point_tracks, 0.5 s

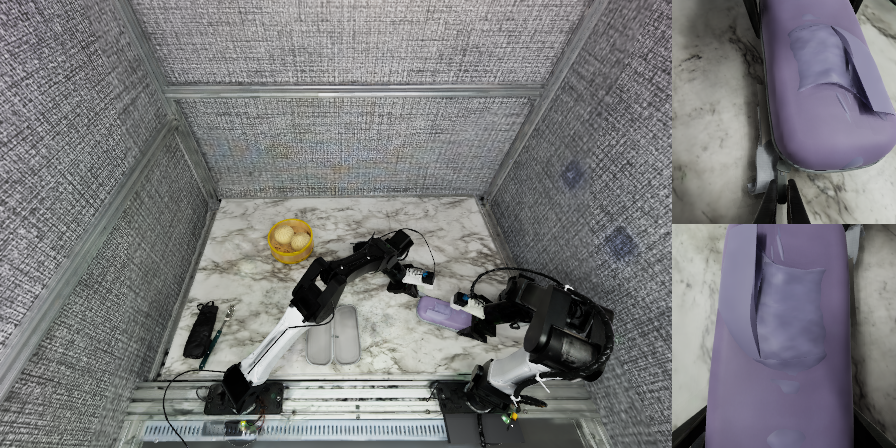R 389 294 889, -51 40 76, 32 -73 60, 84. L 257 228 948, 63 69 35, -45 69 -56, 7. Camera 905, -1 -63 -77
0: (499.1, 313.1, 0.798)
1: (461.4, 336.0, 0.857)
2: (463.3, 304.5, 0.920)
10: (393.6, 270.4, 0.906)
11: (413.0, 297.1, 0.940)
12: (415.5, 290.3, 0.955)

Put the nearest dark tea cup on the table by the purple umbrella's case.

0: (498.5, 313.2, 0.797)
1: (459.9, 337.1, 0.852)
2: (461.9, 303.2, 0.921)
10: (393.4, 269.9, 0.904)
11: (412.3, 298.3, 0.934)
12: (415.9, 288.2, 0.957)
